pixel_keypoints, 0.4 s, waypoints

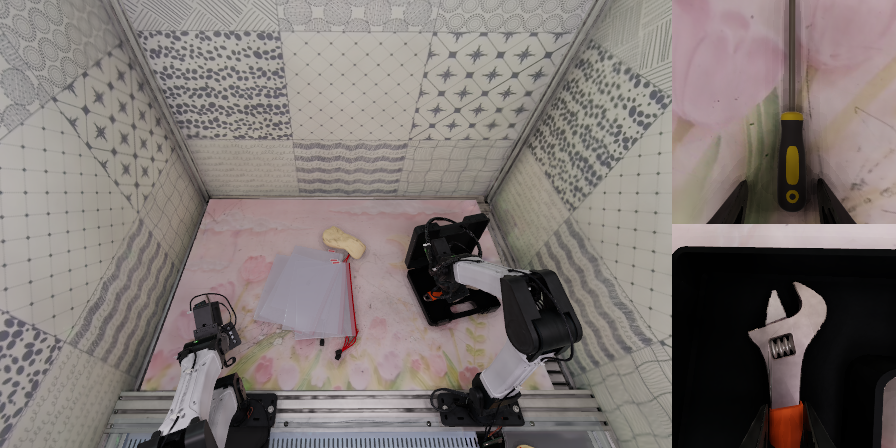R 371 204 939, 43 36 83, 34 79 -52, 24. L -330 332 849, -27 27 92, 84 -41 37, 50. Camera 881, 0 -64 -77

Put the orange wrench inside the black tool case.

R610589506614596498618605511 L382676501400657504373679502
